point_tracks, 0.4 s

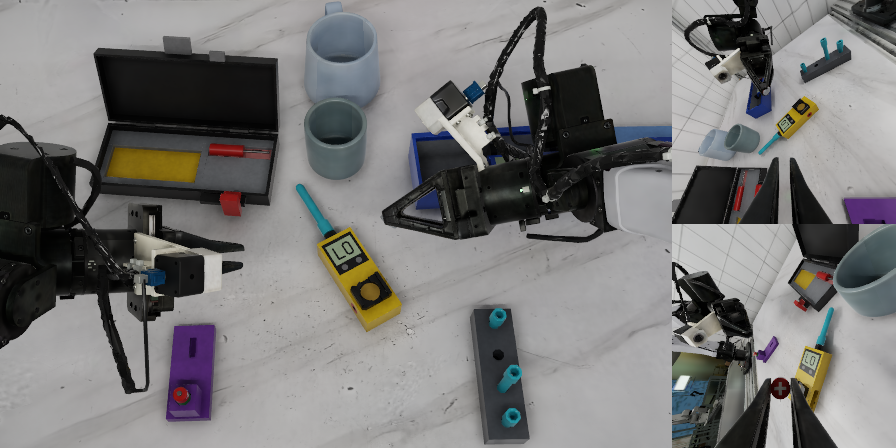R 64 -10 675, -93 18 32, 31 -10 95, 19. L -104 32 644, 88 0 48, -3 100 6, 10. Camera 703, -1 -47 -88
0: (520.1, 190.2, 0.636)
1: (394.8, 215.6, 0.656)
2: (403.1, 212.1, 0.693)
10: (97.0, 261.4, 0.586)
11: (227.5, 272.9, 0.645)
12: (228.1, 242.2, 0.643)

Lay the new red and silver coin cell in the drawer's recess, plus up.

0: (508.0, 185.4, 0.631)
1: (394.8, 243.3, 0.657)
2: (399.2, 232.0, 0.687)
10: (61.7, 279.0, 0.561)
11: (192.2, 291.2, 0.635)
12: (196.6, 262.6, 0.630)
